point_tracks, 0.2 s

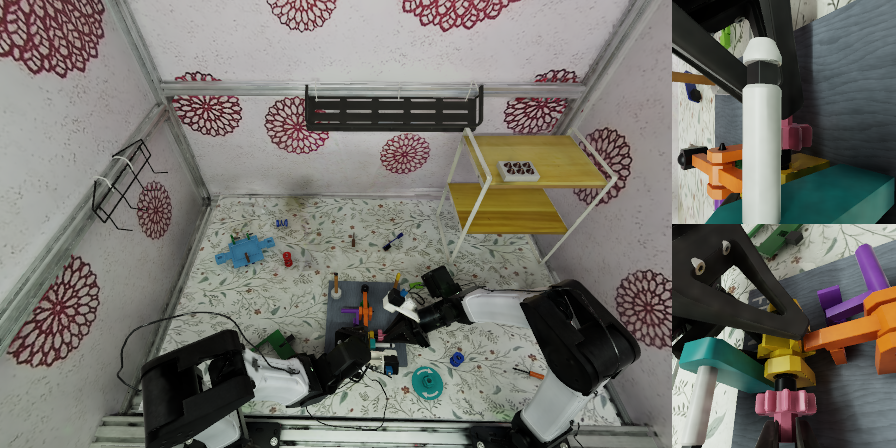R 133 281 786, -83 48 28, 5 -44 90, 12. L 66 284 783, 47 -13 87, -2 99 16, 39. Camera 833, -1 -65 -76
0: (432.8, 317.0, 0.752)
1: (389.6, 341.0, 0.771)
2: (388.3, 331.3, 0.800)
10: (340.8, 362.4, 0.678)
11: (362.1, 348.4, 0.788)
12: (363.0, 326.6, 0.778)

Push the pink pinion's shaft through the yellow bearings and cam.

0: (428.7, 316.8, 0.755)
1: (385.4, 338.8, 0.779)
2: (384.6, 332.8, 0.797)
10: (340.8, 362.5, 0.678)
11: (362.4, 341.3, 0.785)
12: (362.7, 333.9, 0.782)
